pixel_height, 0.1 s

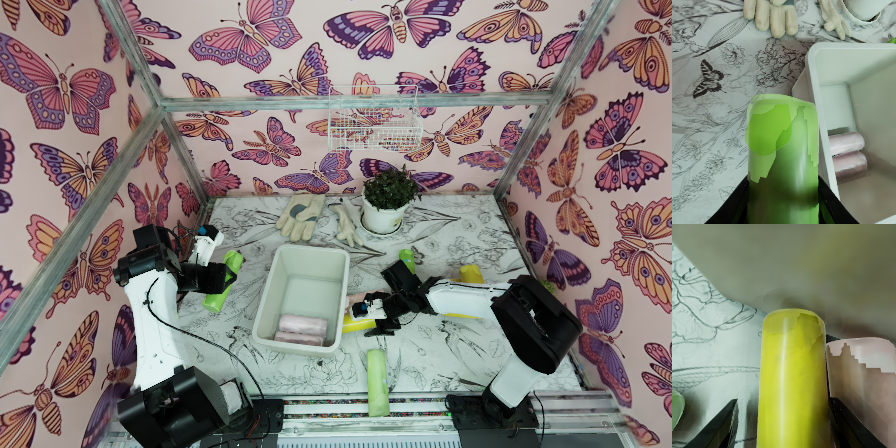R 77 851 339, -65 76 -6, -21 -10 97, 63. L -275 662 377, 36 82 46, 93 -26 -27, 42. Camera 883, -1 77 63, 100 1 0

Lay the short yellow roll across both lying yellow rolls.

R367324022498501498501 L225277221500500500479
